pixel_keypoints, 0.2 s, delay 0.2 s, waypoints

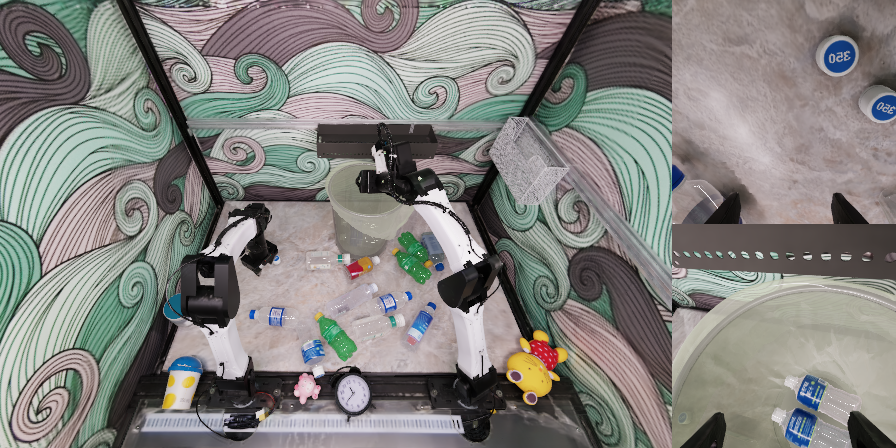R 104 -136 860, -37 -17 91, 93 -9 36, 75. L -243 146 915, -3 65 76, 52 -63 57, 56. Camera 890, 0 -65 -76

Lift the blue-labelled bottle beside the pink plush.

R557437492521435494551436496 L432556432446570447427599442
